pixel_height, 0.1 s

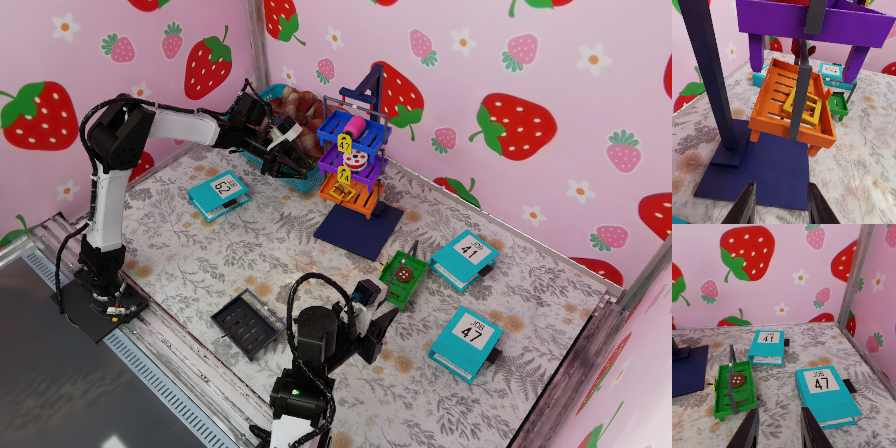R 81 797 492, 71 17 68, 69 0 -72, 29. L -80 862 908, 87 28 -41, -40 -8 -91, 35. Camera 1025, -1 76 65, 100 1 0

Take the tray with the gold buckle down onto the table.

R386308228500500500501 L310163191505507489501
